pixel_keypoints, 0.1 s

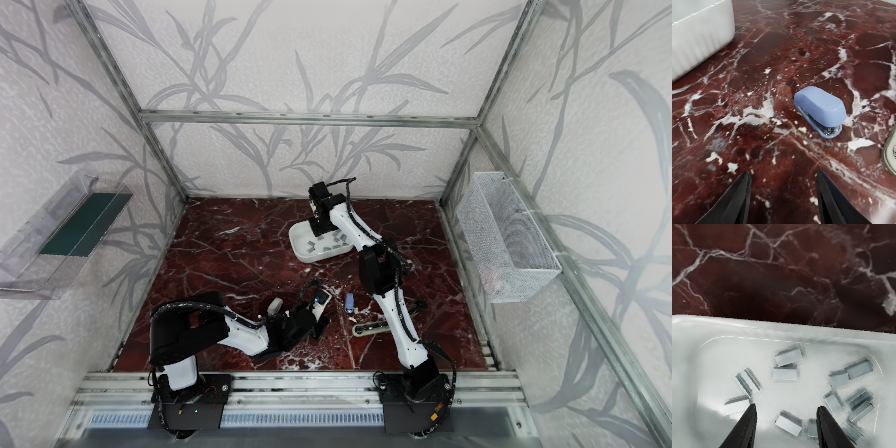R -54 20 1043, -18 31 93, 91 -31 28, 41. L -36 276 886, 53 -18 83, 77 52 -38, 48. Camera 901, 3 -63 -78

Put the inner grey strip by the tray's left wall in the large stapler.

R490496515480515515492509511 L465656499498639497480616501
